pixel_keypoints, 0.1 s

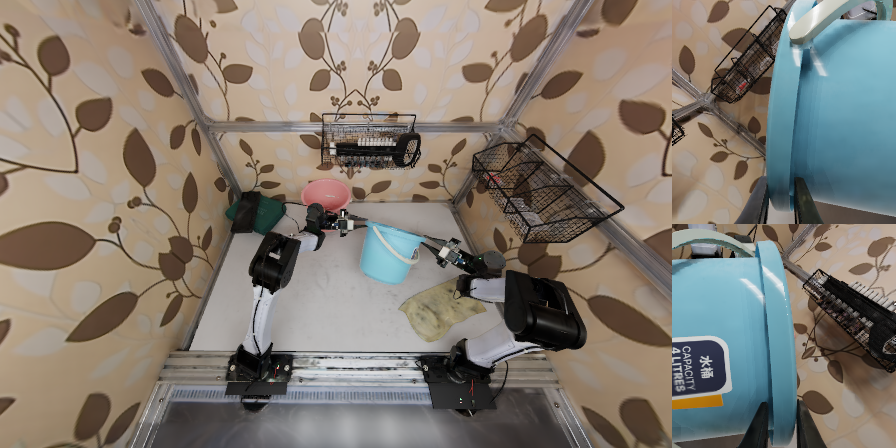R 310 57 707, -83 -49 28, 45 -87 -18, 17. L 105 -5 760, 99 1 -11, 0 100 8, 17. Camera 798, 0 -63 -78

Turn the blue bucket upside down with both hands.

R626550508589526505593517517 L500499498533504494532495505
